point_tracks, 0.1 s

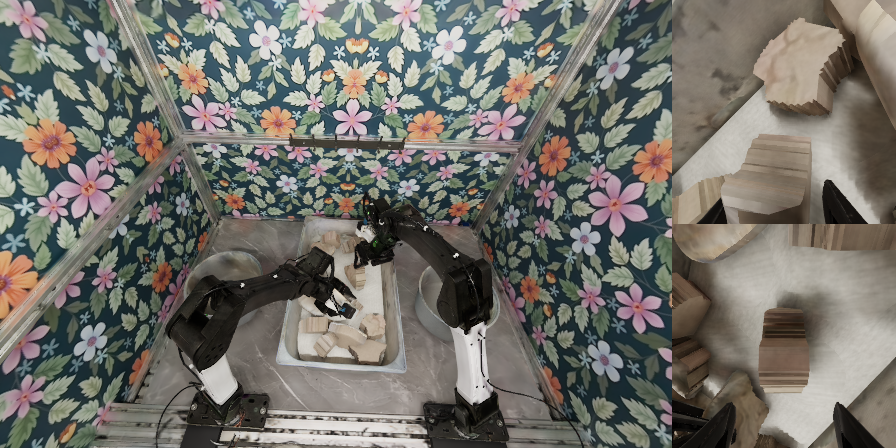R 96 129 869, -36 63 69, 87 -4 50, 65. L 36 247 818, 70 51 50, -53 84 -10, 52. Camera 865, 1 -69 -72
0: (383.2, 242.3, 0.787)
1: (354.6, 265.1, 0.848)
2: (375.6, 262.1, 0.890)
10: (319.0, 289.0, 0.758)
11: (341.5, 314.3, 0.814)
12: (353.8, 294.1, 0.822)

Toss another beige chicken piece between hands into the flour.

0: (383.2, 242.3, 0.787)
1: (354.6, 265.1, 0.849)
2: (375.6, 262.1, 0.891)
10: (319.5, 289.0, 0.759)
11: (341.4, 315.0, 0.814)
12: (354.2, 294.4, 0.822)
